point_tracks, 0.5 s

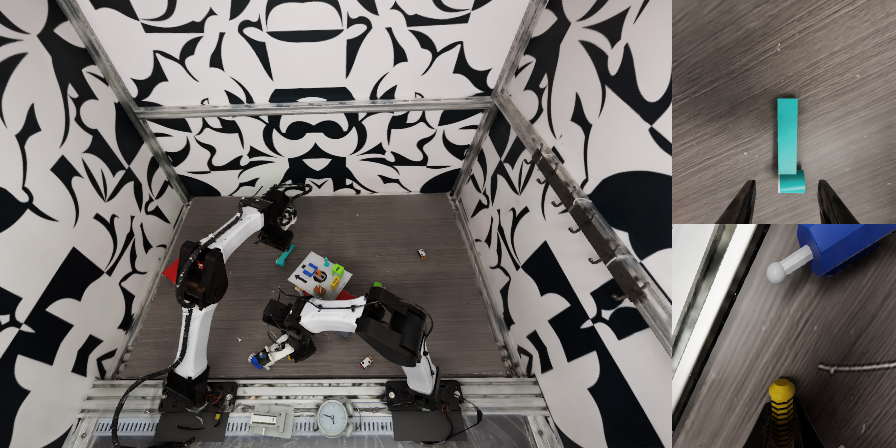R -117 376 863, -17 70 69, -50 -67 56, 13. L -190 79 1035, 9 50 86, 90 34 -29, 42. Camera 921, -2 -62 -78
0: (299.5, 334.2, 0.780)
1: (298.6, 357.6, 0.854)
2: (293.9, 347.4, 0.872)
10: (272.7, 230.1, 0.932)
11: (289.5, 249.7, 1.027)
12: (274.6, 243.3, 1.044)

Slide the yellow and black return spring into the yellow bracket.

0: (299.3, 333.0, 0.774)
1: (297.0, 354.5, 0.852)
2: (294.2, 348.2, 0.863)
10: (272.7, 230.2, 0.932)
11: (289.6, 249.8, 1.026)
12: (274.6, 243.3, 1.044)
